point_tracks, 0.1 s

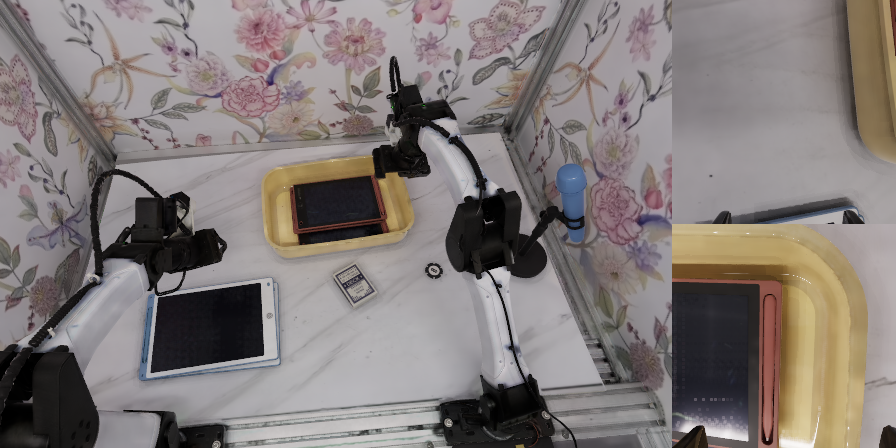R 136 -118 959, -15 32 94, 98 -7 18, 76. L -262 51 847, 23 -2 97, 94 -26 -23, 49. Camera 847, -2 -55 -84
0: (409.0, 150.1, 0.847)
1: (373.5, 175.7, 0.951)
2: (412.2, 173.7, 0.968)
10: (176.5, 253.6, 0.730)
11: (226.1, 244.1, 0.839)
12: (197.5, 252.2, 0.854)

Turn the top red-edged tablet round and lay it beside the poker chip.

0: (402.1, 145.3, 0.829)
1: (367.0, 168.0, 0.936)
2: (407.1, 166.5, 0.951)
10: (199.3, 232.9, 0.742)
11: (242.1, 224.3, 0.854)
12: (212.7, 233.9, 0.866)
